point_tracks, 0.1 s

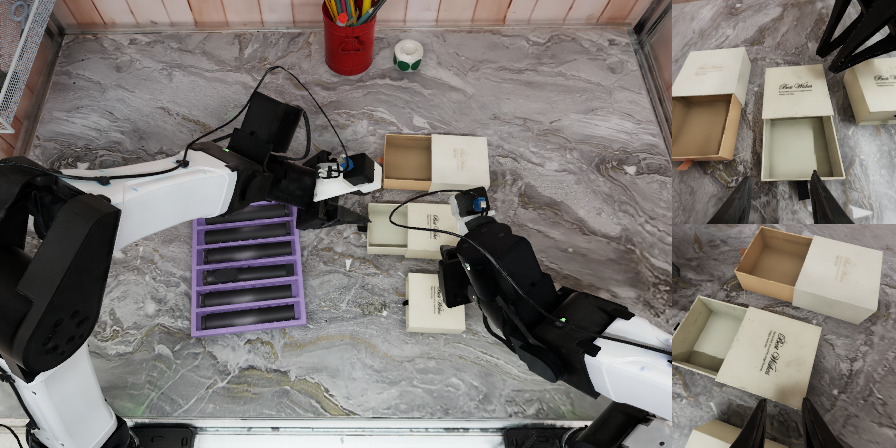R 170 37 672, -16 -34 93, 97 -23 8, 27. L 37 -28 694, 84 22 49, -6 95 -32, 43. Camera 693, -1 -40 -92
0: (495.0, 289.6, 0.560)
1: (439.5, 254.0, 0.670)
2: (470.8, 246.2, 0.674)
10: (288.8, 183.4, 0.635)
11: (360.2, 225.2, 0.684)
12: (362.1, 185.5, 0.705)

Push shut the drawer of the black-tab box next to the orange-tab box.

0: (494.1, 279.7, 0.552)
1: (439.0, 238.5, 0.658)
2: (470.8, 231.9, 0.661)
10: (282.2, 192.3, 0.642)
11: (352.0, 238.1, 0.686)
12: (354.5, 200.1, 0.713)
